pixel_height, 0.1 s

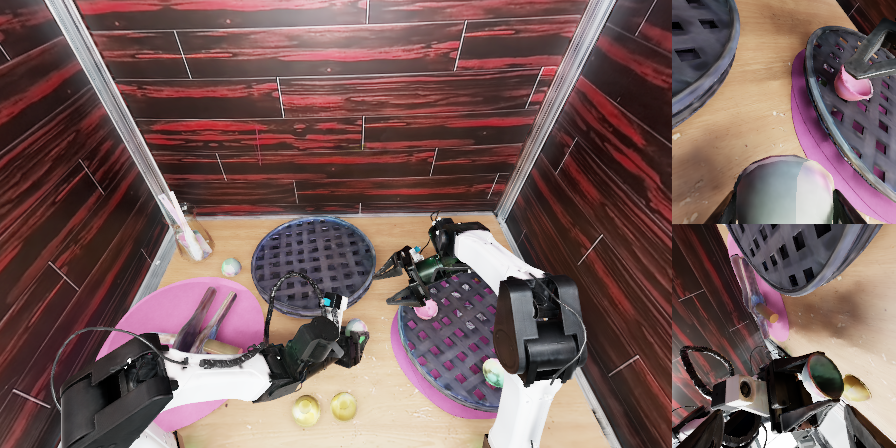R 97 634 411, -88 47 -10, 47 82 -31, 77. L 25 706 337, 61 52 60, 79 -43 -43, 58. Camera 796, -2 71 70, 100 3 0

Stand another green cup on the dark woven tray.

R380287177496498514499 L355307142527495476499
